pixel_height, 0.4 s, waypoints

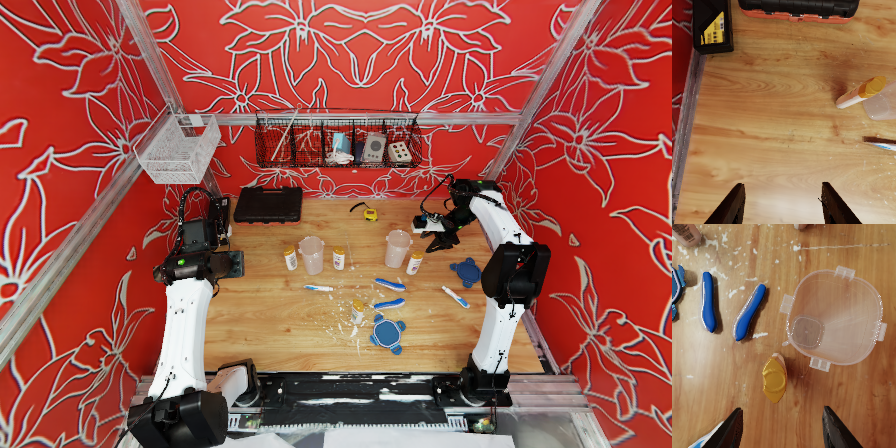R 292 709 518, -48 88 -2, -9 -2 100, 54. L -289 644 400, -6 83 55, 100 1 10, 51. Camera 873, 0 76 65, 100 0 0

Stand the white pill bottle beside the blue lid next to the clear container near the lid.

R417258088497489502501 L232264229500500500501
